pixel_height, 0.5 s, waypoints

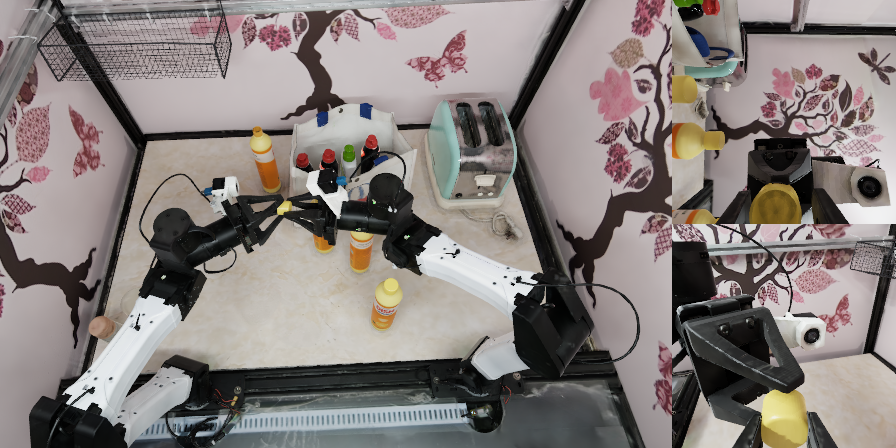R -93 636 399, -99 2 15, 15 2 99, 27. L -118 633 400, 86 0 51, 0 -100 0, 35. Camera 962, -2 87 50, 100 2 0

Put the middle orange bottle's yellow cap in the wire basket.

R292208328501500501520 L279209325499500501465
